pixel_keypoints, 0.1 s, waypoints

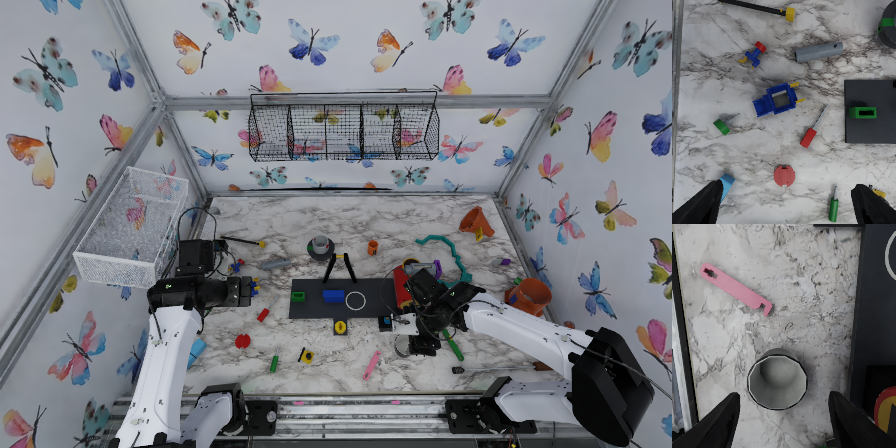R 188 294 806, -27 60 75, 0 -78 62, 72. L -259 163 760, 2 18 98, 100 -2 -1, 92. Camera 881, 0 -63 -77

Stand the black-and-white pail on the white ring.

R594647512575697514570648508 L374602500417599501372600500
